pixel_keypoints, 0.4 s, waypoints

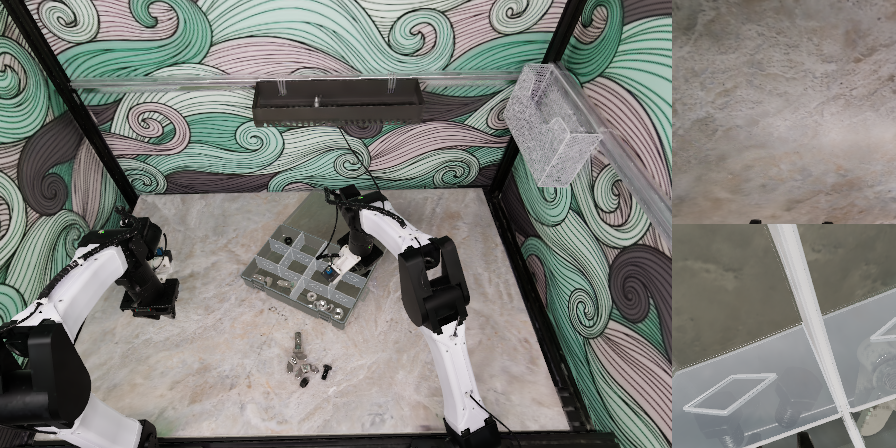R 56 106 1011, -3 56 82, -68 -62 40, 19. L -373 197 843, 1 66 75, 100 -6 3, 31. Camera 881, -2 -65 -76

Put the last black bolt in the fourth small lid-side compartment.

R523520415524565428510547427 L309590500340635500319636500
